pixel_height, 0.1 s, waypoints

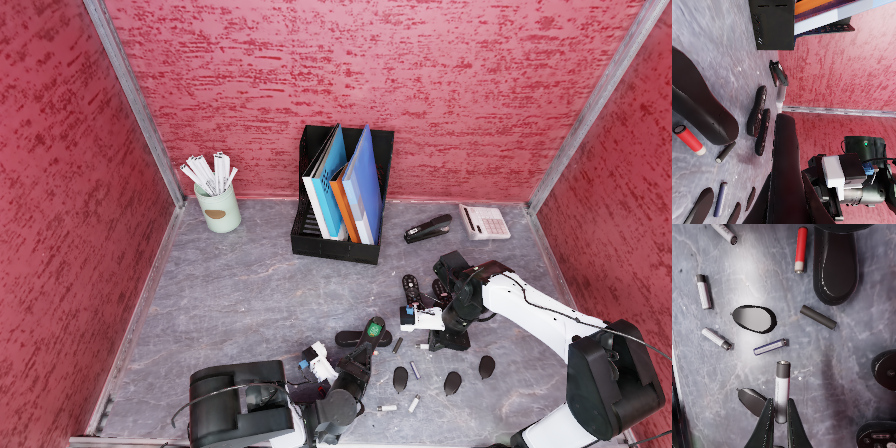R 233 821 340, -28 95 -14, 7 17 98, 9. L 77 800 316, 46 13 88, 5 -99 12, 20. Camera 910, 1 76 65, 100 -1 0

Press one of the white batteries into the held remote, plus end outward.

R430339121486555486491 L366351110500500500480
